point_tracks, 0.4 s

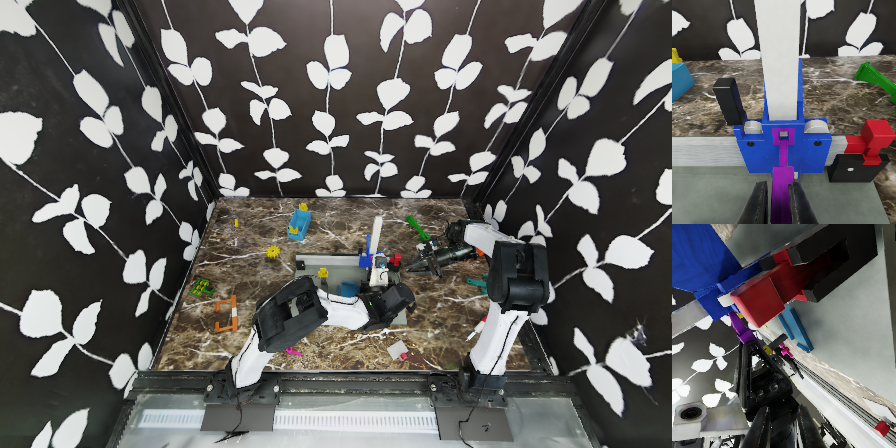R 234 142 867, -89 37 28, 45 84 30, 15. L 123 152 880, 0 -53 85, 100 2 1, 13. Camera 883, 1 -63 -77
0: (447.2, 256.1, 0.833)
1: (407.4, 264.3, 0.862)
2: (411.4, 273.0, 0.872)
10: (378.8, 299.2, 0.778)
11: (379.1, 271.0, 0.880)
12: (368.8, 270.8, 0.880)

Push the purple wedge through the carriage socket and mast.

0: (447.2, 256.0, 0.833)
1: (407.5, 264.4, 0.862)
2: (411.4, 272.9, 0.872)
10: (378.9, 298.4, 0.778)
11: (377.2, 270.2, 0.880)
12: (371.1, 270.1, 0.880)
